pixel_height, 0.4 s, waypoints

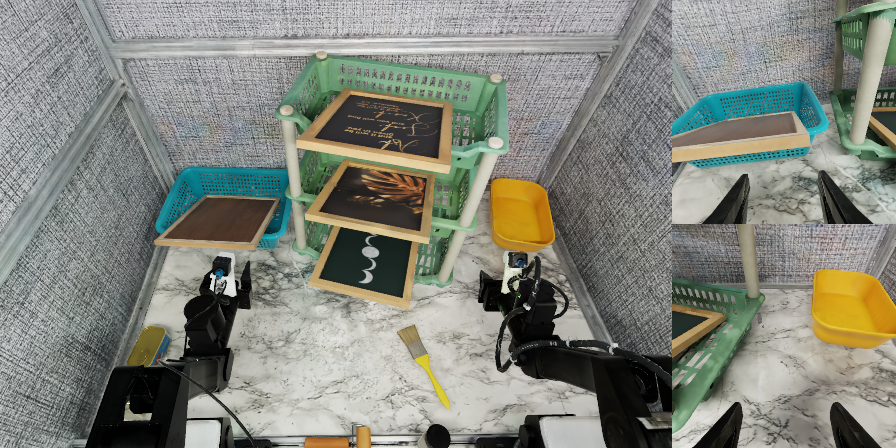R 377 782 489, 3 35 94, 100 -2 -3, 63. L -234 725 483, 6 6 100, 99 11 -7, 49. Camera 893, -1 77 64, 100 1 0

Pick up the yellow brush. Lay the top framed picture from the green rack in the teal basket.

R444325062453469494499 L266235294499515559497
